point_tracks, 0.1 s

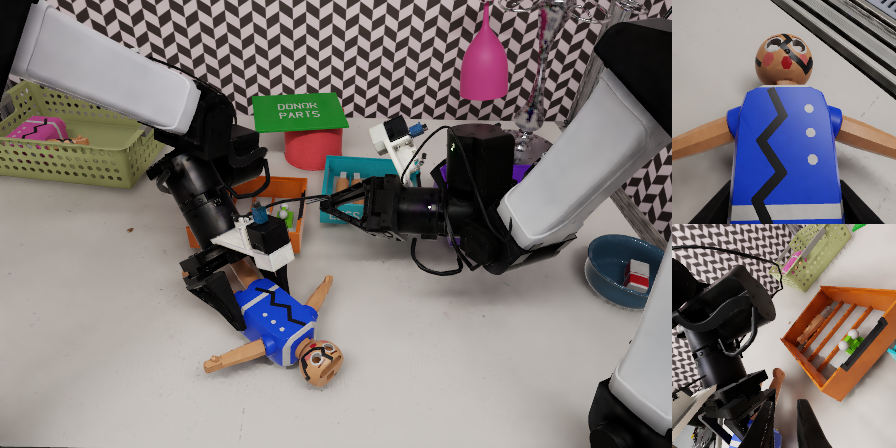R -4 -22 602, -94 -6 32, 31 16 94, 17. L -89 96 559, 45 89 9, -69 41 -60, 60. Camera 480, 3 -76 -65
0: (428.7, 211.5, 0.563)
1: (328.1, 203.5, 0.584)
2: (337.5, 209.1, 0.619)
10: (211.6, 214.7, 0.548)
11: (232.5, 324.0, 0.535)
12: (286.0, 288.8, 0.583)

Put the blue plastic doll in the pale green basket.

0: (428.7, 211.4, 0.563)
1: (328.0, 203.5, 0.584)
2: (337.6, 209.3, 0.619)
10: (205.0, 182.0, 0.517)
11: (244.9, 286.8, 0.515)
12: (272.1, 269.6, 0.539)
